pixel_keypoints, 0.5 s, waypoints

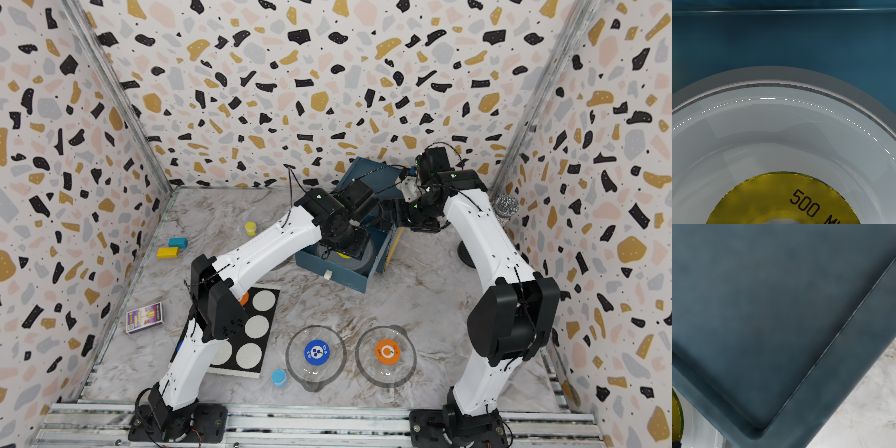R 147 3 832, -36 30 88, 93 6 36, 93. L 30 52 847, 17 28 94, 91 33 -26, 62. Camera 866, 0 -64 -77

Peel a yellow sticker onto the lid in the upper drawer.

R589477500538500498580504501 L504513499525540501497524498
